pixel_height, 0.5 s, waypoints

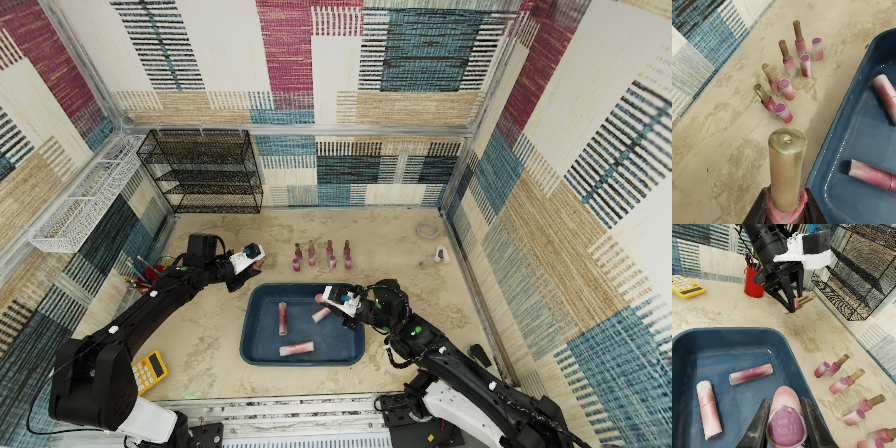R -10 687 348, -86 29 43, 34 -30 89, 24. L -226 740 472, 58 64 50, 46 26 -85, 24. Camera 911, 1 75 66, 100 -2 0

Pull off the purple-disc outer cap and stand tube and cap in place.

R334284201462555489476 L277245117489543442476
